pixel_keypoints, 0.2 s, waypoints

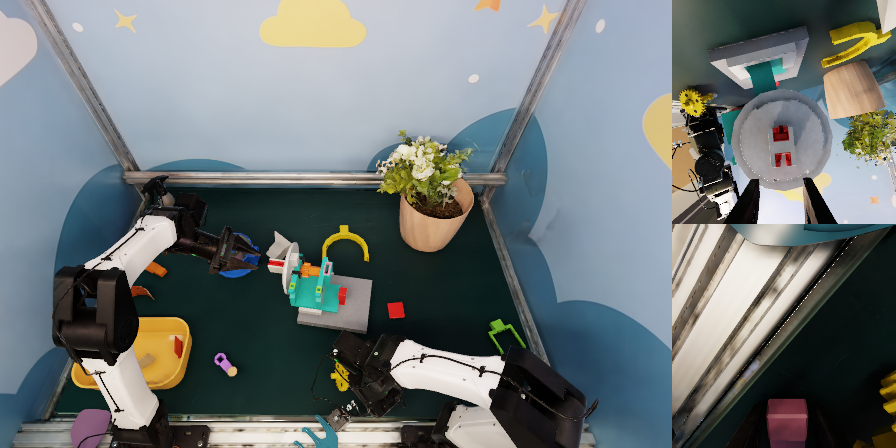R 74 397 812, -7 67 74, -63 -61 49, 38. L -199 87 860, 87 32 37, 16 -90 41, 32. Camera 898, 0 -63 -77

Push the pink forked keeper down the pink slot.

R541733500535766512529754489 L368531500421537502415571498
